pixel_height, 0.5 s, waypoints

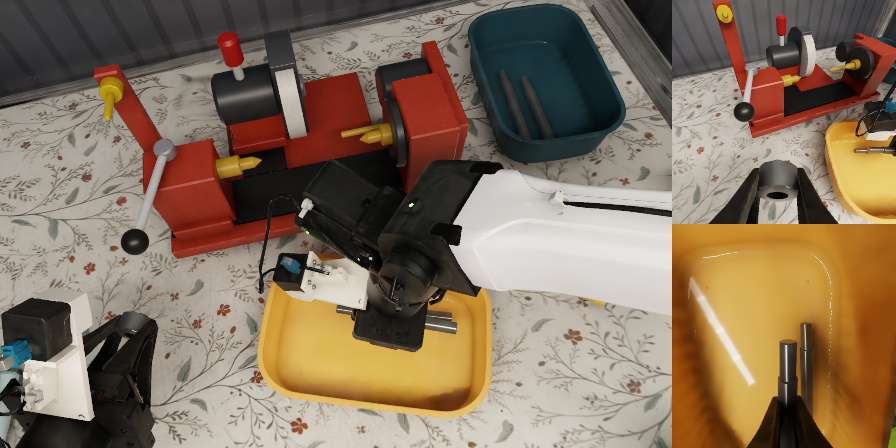R 4 562 189, -17 98 7, 21 -3 98, 12. L -215 439 135, 15 37 92, 99 0 -16, 28. Camera 625, -7 88 47, 100 8 0

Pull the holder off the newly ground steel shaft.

R379325037502493503488 L131334186500500500487
